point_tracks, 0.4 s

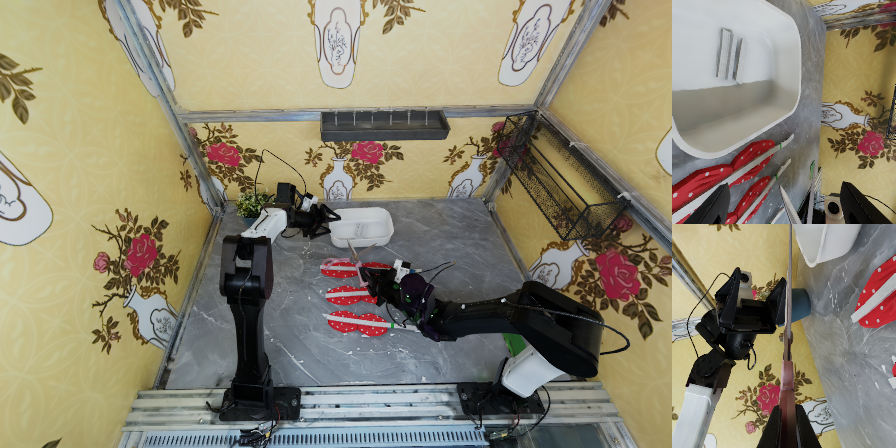R 81 138 799, -67 -41 62, 2 83 56, 9. L -14 1 929, 86 13 50, 47 -59 -65, 71. Camera 851, -2 -66 -75
0: (397.4, 295.6, 0.724)
1: (364.1, 268.2, 0.791)
2: (363.8, 275.5, 0.807)
10: (298.8, 219.3, 0.869)
11: (338.3, 215.9, 0.899)
12: (325.8, 232.0, 0.958)

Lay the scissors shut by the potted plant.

0: (397.4, 295.6, 0.724)
1: (364.0, 269.4, 0.793)
2: (363.8, 274.4, 0.804)
10: (283.6, 254.4, 0.852)
11: (321.9, 238.0, 0.836)
12: (322.8, 261.0, 0.900)
